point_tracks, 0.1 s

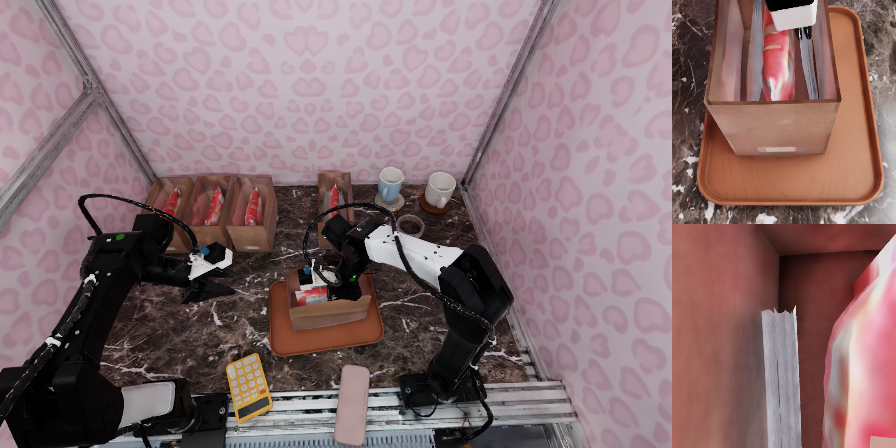R -10 192 823, -37 73 57, -19 -66 73, 6. L -235 131 716, 77 30 57, 14 79 -60, 39. Camera 881, 1 -61 -79
0: (350.8, 268.6, 0.755)
1: (332.9, 303.5, 0.814)
2: (331.0, 295.1, 0.833)
10: (173.0, 271.8, 0.647)
11: (229.3, 295.5, 0.698)
12: (230.8, 271.5, 0.734)

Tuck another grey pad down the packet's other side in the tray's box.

0: (350.7, 266.8, 0.750)
1: (330.9, 299.7, 0.812)
2: (329.5, 292.5, 0.828)
10: (173.0, 271.8, 0.647)
11: (229.3, 295.8, 0.697)
12: (230.8, 271.4, 0.734)
